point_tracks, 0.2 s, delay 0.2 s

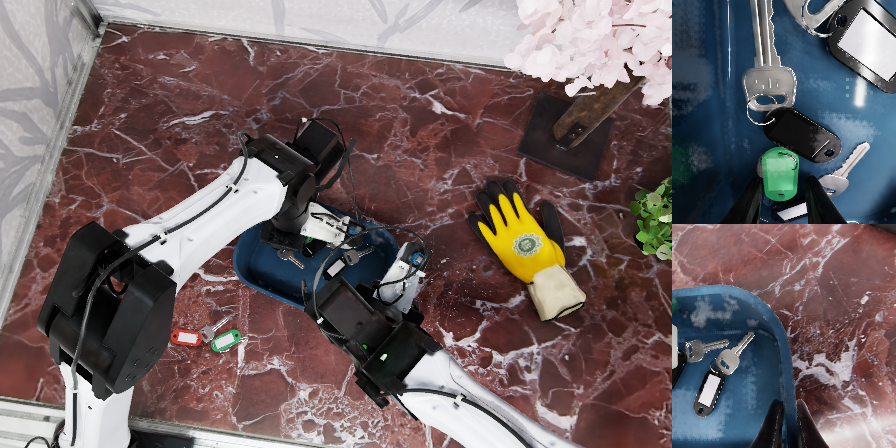R 74 103 721, 13 -30 95, 89 45 2, 6. L -72 13 780, -2 32 95, -27 91 -31, 29. Camera 766, 1 -30 -95
0: (380.5, 330.3, 0.607)
1: (376.1, 286.9, 0.720)
2: (391.0, 294.3, 0.721)
10: (287.8, 206.8, 0.667)
11: (289.0, 245.5, 0.773)
12: (297.6, 218.5, 0.788)

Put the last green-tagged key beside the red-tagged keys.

0: (381.0, 329.9, 0.607)
1: (378.0, 287.9, 0.721)
2: (389.5, 293.6, 0.721)
10: (287.7, 208.8, 0.672)
11: (289.6, 244.0, 0.779)
12: (296.4, 222.8, 0.791)
